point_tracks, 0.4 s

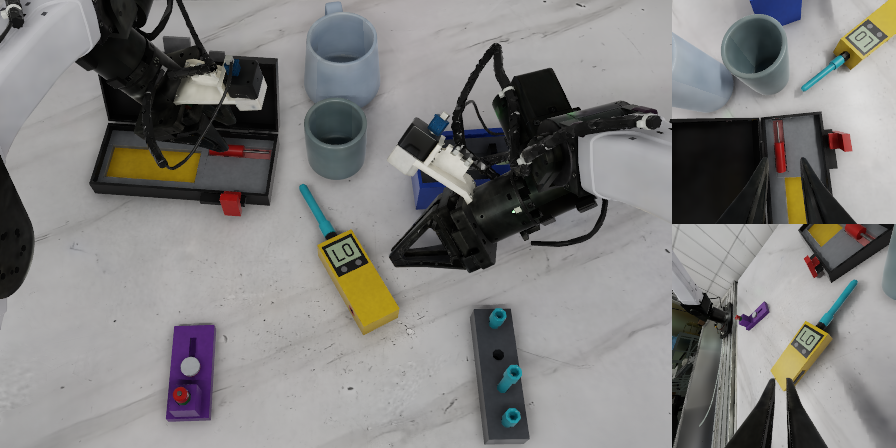R 70 30 688, -82 41 40, 25 -37 89, 10. L -135 -108 778, 53 40 75, -17 91 -38, 32. Camera 703, -1 -47 -88
0: (512.0, 203.1, 0.640)
1: (402.1, 258.9, 0.675)
2: (406.7, 246.9, 0.701)
10: (143.4, 72.1, 0.688)
11: (214.9, 150.5, 0.768)
12: (225.2, 112.3, 0.788)

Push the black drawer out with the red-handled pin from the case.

0: (499.6, 214.7, 0.647)
1: (393.5, 275.1, 0.677)
2: (397.5, 263.6, 0.704)
10: (135.1, 72.2, 0.706)
11: (213.1, 144.9, 0.782)
12: (219.8, 108.6, 0.802)
